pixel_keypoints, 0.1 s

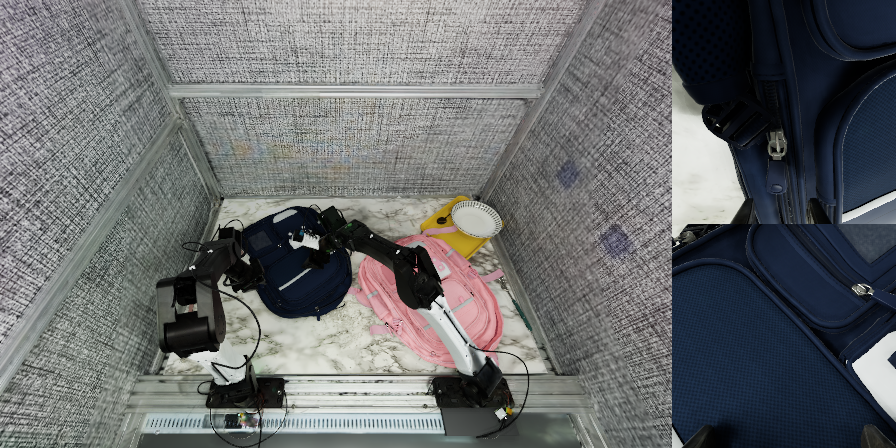R -106 114 987, -72 43 55, 1 -78 63, 78. L -248 197 909, 27 51 82, 83 -55 7, 28. Camera 886, 0 -64 -77

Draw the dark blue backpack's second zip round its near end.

R495535514472573518474542513 L406572513431588512421597512
